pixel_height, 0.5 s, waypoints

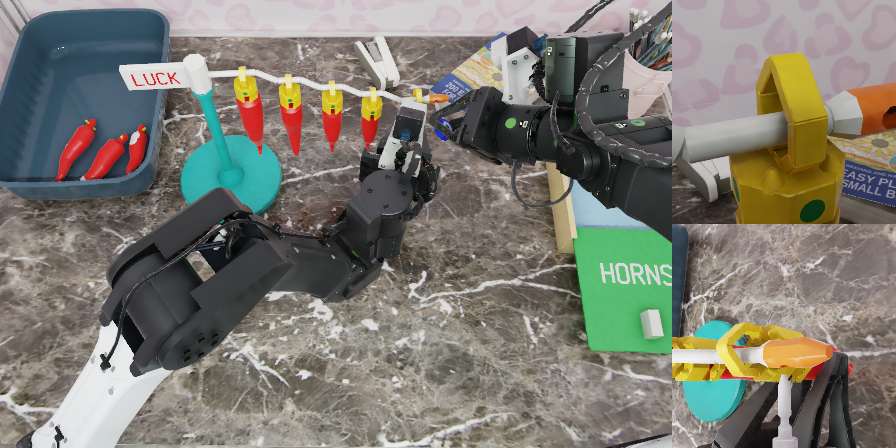R 140 536 418, -60 58 55, 74 67 9, 25. L 106 597 460, 29 0 96, 96 0 -29, 21. Camera 716, 0 89 46, 100 0 0

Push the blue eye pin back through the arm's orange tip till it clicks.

R447120179501500500475 L412127118500500500479
